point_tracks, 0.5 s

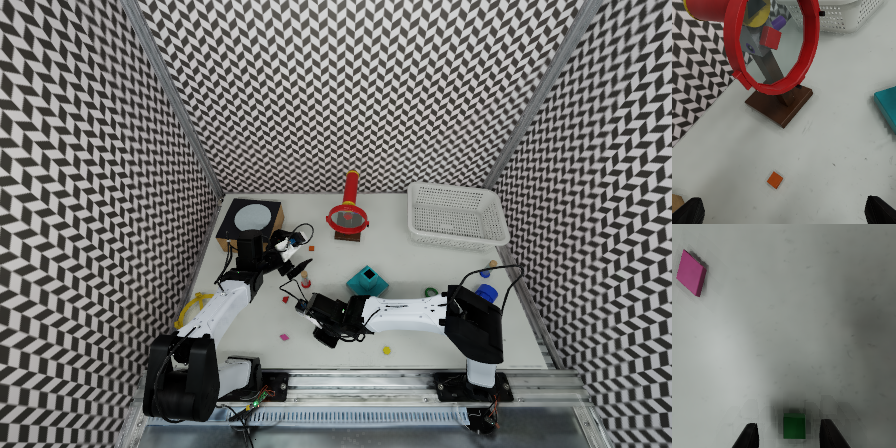R -41 316 826, -37 44 82, 44 -69 57, 36. L -109 74 845, 64 -25 73, 55 81 -20, 93. Camera 881, 0 -62 -79
0: (337.2, 323.8, 0.728)
1: (317.9, 337.9, 0.810)
2: (326.6, 321.0, 0.842)
10: (268.5, 261.5, 0.757)
11: (310.1, 263.6, 0.833)
12: (291.0, 232.9, 0.856)

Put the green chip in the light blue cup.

0: (338.4, 326.7, 0.742)
1: (320.6, 340.4, 0.827)
2: (329.5, 323.4, 0.858)
10: (268.5, 261.6, 0.757)
11: (310.1, 263.6, 0.833)
12: (291.0, 233.0, 0.856)
